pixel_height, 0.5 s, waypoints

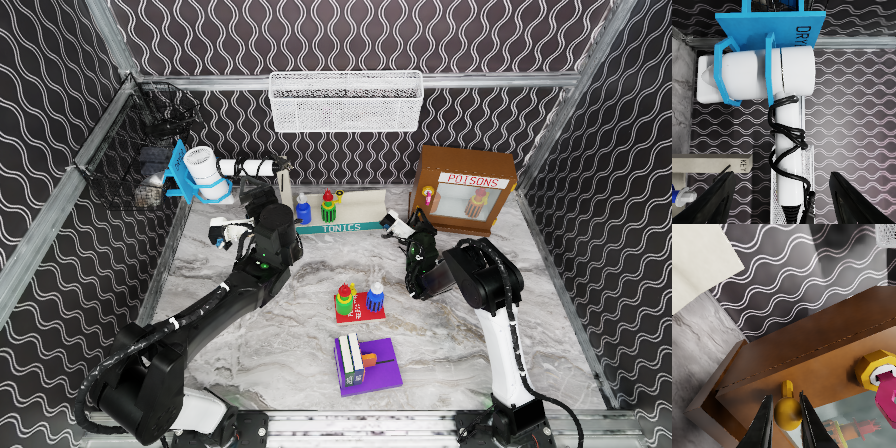R 235 796 670, 15 -2 99, 42 -90 -8, 20. L -191 557 529, -51 0 86, 0 -100 0, 74. Camera 888, -1 78 62, 100 1 0

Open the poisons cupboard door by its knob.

R420224090497487500495 L250194331500500500501
